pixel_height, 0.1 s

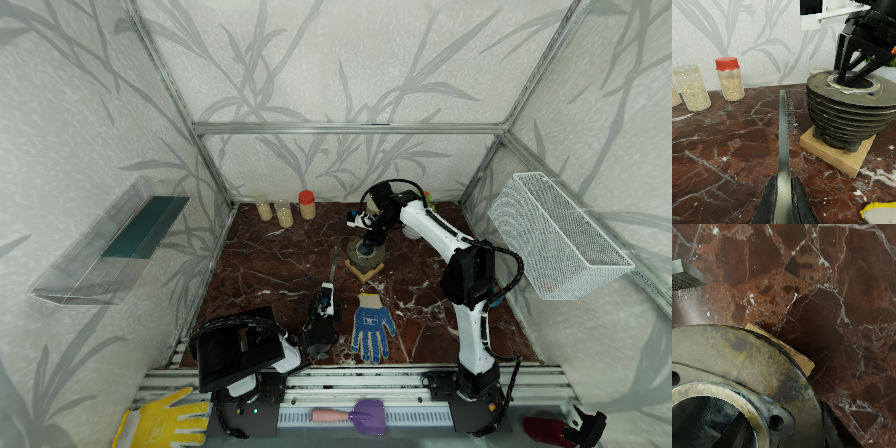R 114 666 479, -34 93 12, 32 0 95, 43. L -20 678 296, 15 11 98, 99 1 -15, 8. Camera 798, 0 77 64, 100 0 0

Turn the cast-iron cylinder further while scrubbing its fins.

R371242121496523497457 L330288119500502500492
